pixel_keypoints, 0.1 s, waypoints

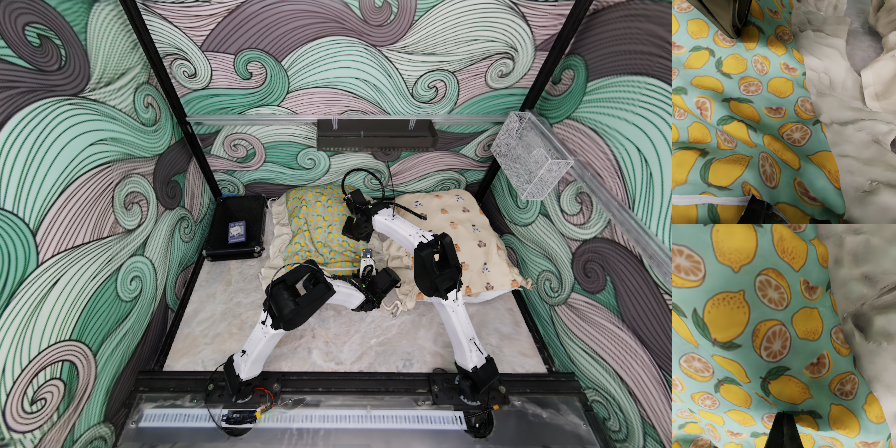R 60 44 1024, -20 30 93, 92 40 6, 0. L 102 162 977, -1 -32 95, 100 -3 0, 23. Camera 866, -1 -66 -75

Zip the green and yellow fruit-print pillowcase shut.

R522503499510516498514519499 L532602487531575489523574489
